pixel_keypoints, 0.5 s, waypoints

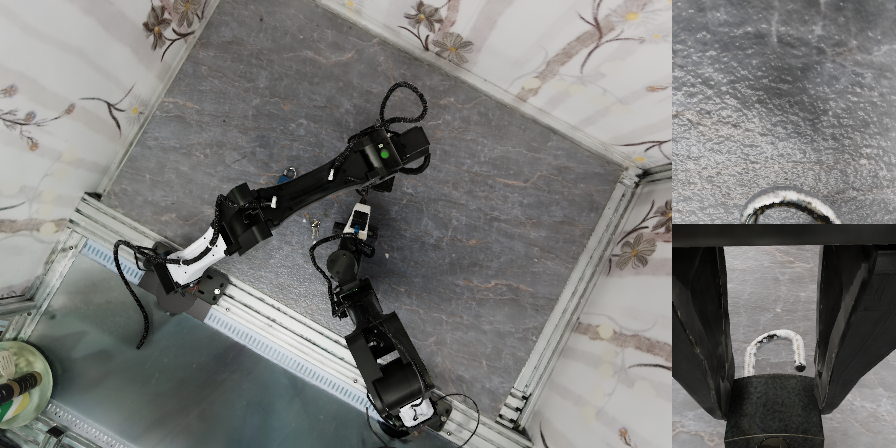R 63 -53 869, 26 -94 24, 97 26 -2, 0. L 75 -103 862, 2 6 100, 97 24 -3, 31. Camera 920, 1 -5 -100

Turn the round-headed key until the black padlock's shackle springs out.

R514533498521458498530461498 L536418500540437500523430500
